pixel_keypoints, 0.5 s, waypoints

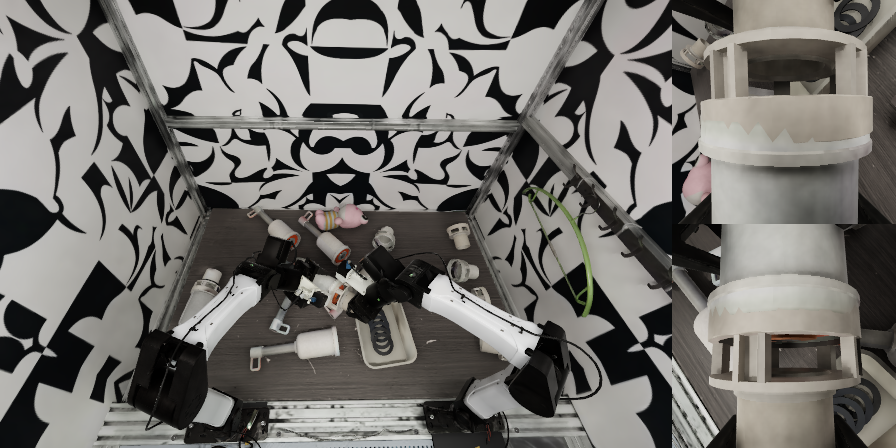R 54 219 765, -46 47 75, 57 -49 66, 51. L -45 175 812, 71 28 64, -40 91 5, 71. Camera 900, 4 -65 -76

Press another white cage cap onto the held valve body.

R544596503510624503520603494 L452584494482615486494578487
